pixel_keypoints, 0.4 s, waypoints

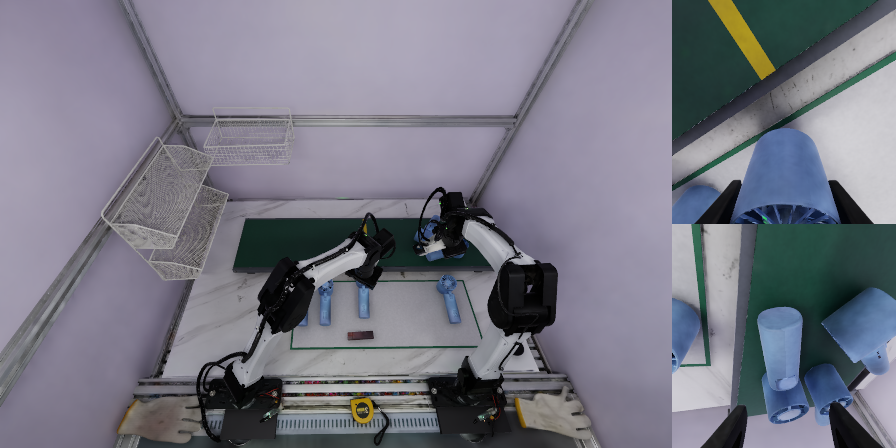R 369 75 931, 18 36 91, -28 -87 40, 57. L 90 183 916, 5 50 87, 84 45 -31, 53. Camera 894, 1 -63 -78

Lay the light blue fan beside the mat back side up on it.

R616516501612548502605521498 L526568512530596511515583504
